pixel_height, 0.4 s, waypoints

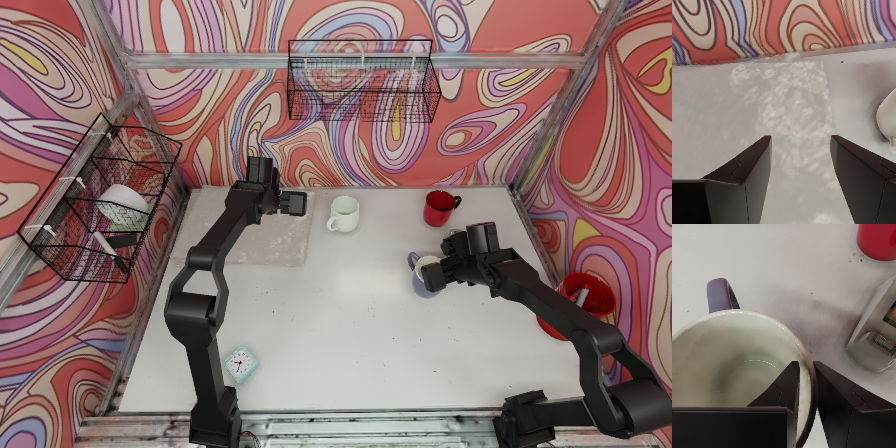R 274 748 491, -23 76 60, 93 0 36, 6. L -162 692 666, 10 70 71, 99 -1 -13, 35. Camera 865, 0 76 64, 100 0 0

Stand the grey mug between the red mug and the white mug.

R436245135500507500494 L277201173500500500499
